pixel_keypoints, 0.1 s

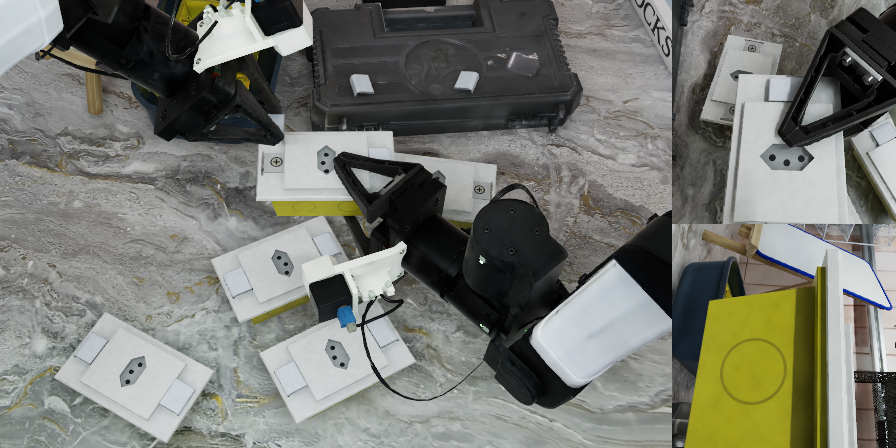R 11 -38 743, -71 -58 40, -2 -55 -83, 52. L -58 -90 679, 71 38 59, 2 82 -57, 26. Camera 746, 1 -54 -84

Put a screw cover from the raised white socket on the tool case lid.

R609553500512455479511425524 L316236503434356514434330492
